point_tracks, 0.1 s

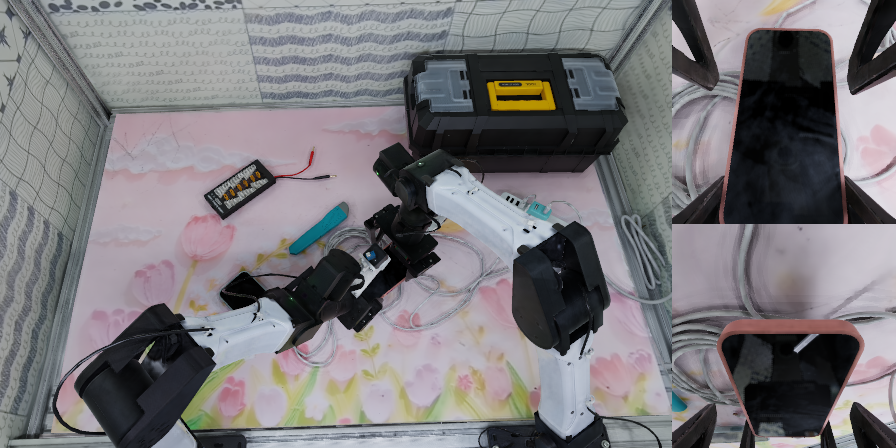R 107 64 917, -18 58 80, 63 69 -36, 87. L 51 120 915, 52 -7 85, 66 67 -34, 74. Camera 921, -1 -44 -90
0: (412.5, 220.8, 0.821)
1: (374.1, 238.1, 0.936)
2: (412.7, 278.9, 0.898)
10: (329.7, 300.9, 0.813)
11: (380.7, 306.1, 0.899)
12: (346.9, 270.4, 0.931)

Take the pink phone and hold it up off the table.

0: (413.1, 223.6, 0.821)
1: (374.4, 240.3, 0.936)
2: (412.8, 281.7, 0.897)
10: (329.7, 300.9, 0.813)
11: (373.3, 298.3, 0.906)
12: (353.8, 277.7, 0.924)
